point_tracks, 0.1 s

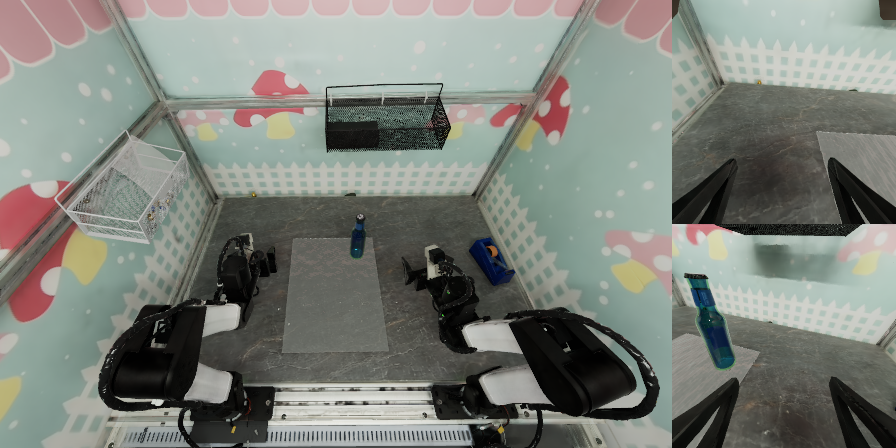R 253 100 771, -24 -67 70, 96 -26 8, 93. L -254 88 822, -3 -54 84, 100 -7 -1, 93. Camera 796, 0 -63 -77
0: (440.3, 290.8, 0.687)
1: (401.9, 262.0, 0.767)
2: (436.9, 251.8, 0.776)
10: (247.6, 277.7, 0.720)
11: (274.8, 250.0, 0.821)
12: (239.9, 252.4, 0.822)

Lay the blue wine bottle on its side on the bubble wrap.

0: (420.1, 287.6, 0.708)
1: (380.2, 262.9, 0.773)
2: (411.9, 249.5, 0.798)
